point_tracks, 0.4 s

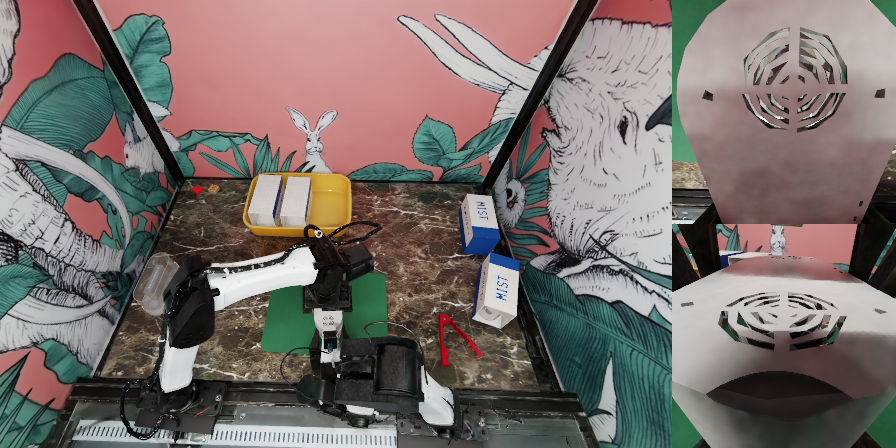R -15 278 838, -6 -69 72, 100 -6 3, 61. L -20 213 804, 0 60 80, 100 -3 2, 70. Camera 878, 0 -60 -80
0: (332.7, 377.6, 0.752)
1: (314.7, 331.3, 0.837)
2: (345.5, 329.1, 0.840)
10: (326.9, 287.4, 0.708)
11: (346.0, 308.0, 0.805)
12: (310.2, 309.3, 0.803)

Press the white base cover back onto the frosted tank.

0: (333.4, 377.7, 0.753)
1: (322.9, 331.2, 0.840)
2: (338.0, 329.9, 0.841)
10: (329.3, 292.1, 0.723)
11: (339.4, 312.4, 0.819)
12: (320.2, 313.1, 0.818)
